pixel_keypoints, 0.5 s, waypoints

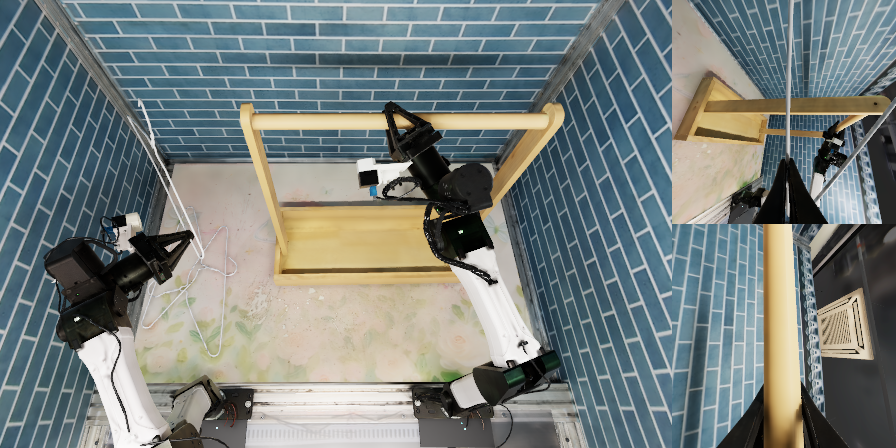R 95 -192 628, -56 -83 2, 2 -4 -100, 27. L -298 26 719, 66 -55 51, 20 -53 -83, 3. Camera 1038, 1 -44 -90

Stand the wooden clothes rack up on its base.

R592418505552337488554331531 L304583439363520441364526437
